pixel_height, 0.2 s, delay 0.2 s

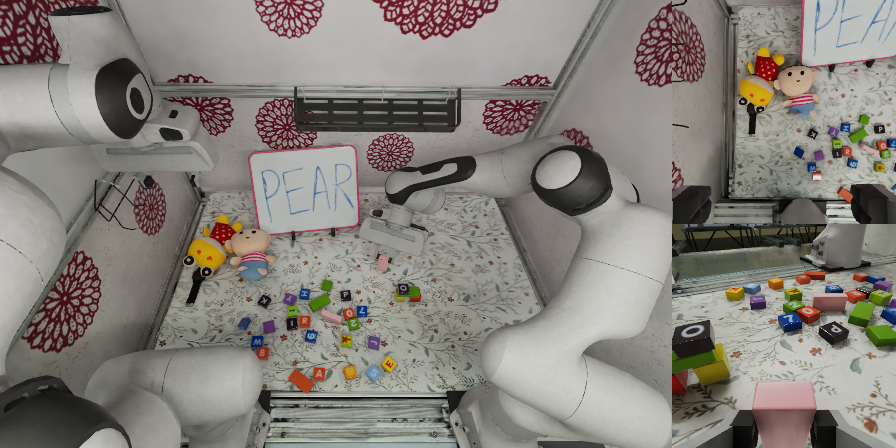R 155 831 550, -30 63 -72, -92 1 40, 28. L -314 422 454, 0 100 0, 100 0 2, 78. Camera 888, 0 77 64, 100 0 0

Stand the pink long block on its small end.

R384257055498499502490 L172181466500500500501
